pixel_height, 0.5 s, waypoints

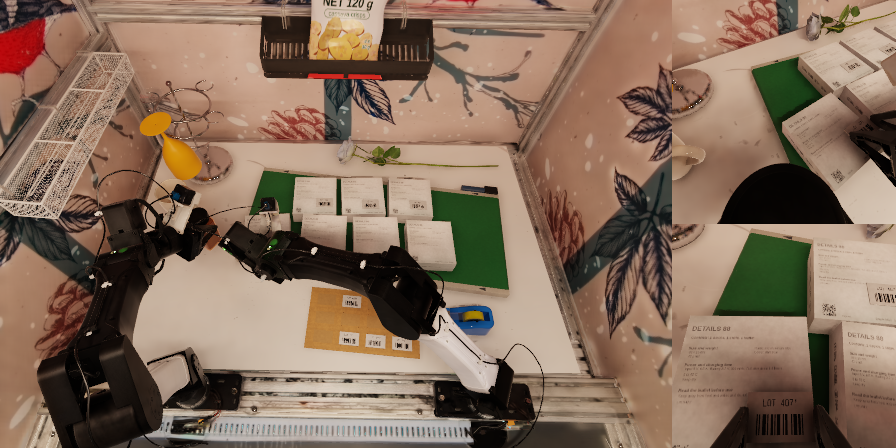R -134 792 467, -3 68 73, 100 -3 7, 44. L -285 710 453, 44 55 72, 86 0 -52, 42. Camera 886, 1 84 54, 100 -1 0

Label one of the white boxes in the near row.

R275242080502500501490 L202222183500501498458
